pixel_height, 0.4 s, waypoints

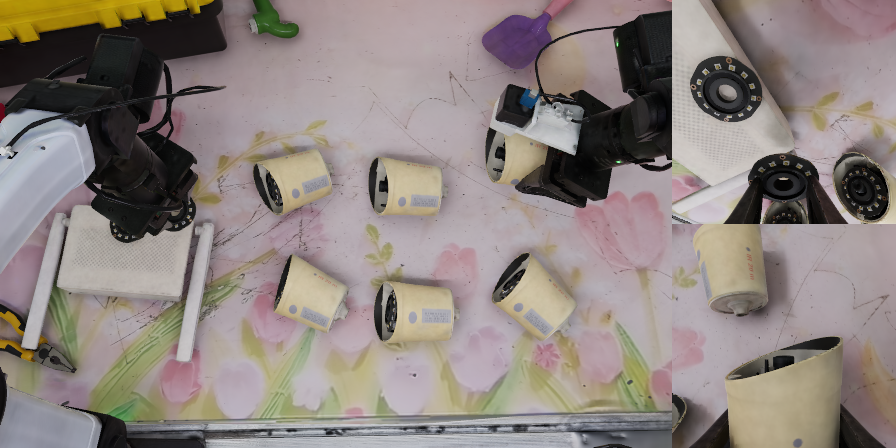R 169 791 347, -55 82 16, 27 -1 96, 63. L -240 779 297, 7 100 3, 56 -7 83, 33. Camera 861, -6 94 33, 100 7 0

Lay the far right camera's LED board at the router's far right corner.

R534178038497500496459 L168221060495497506467
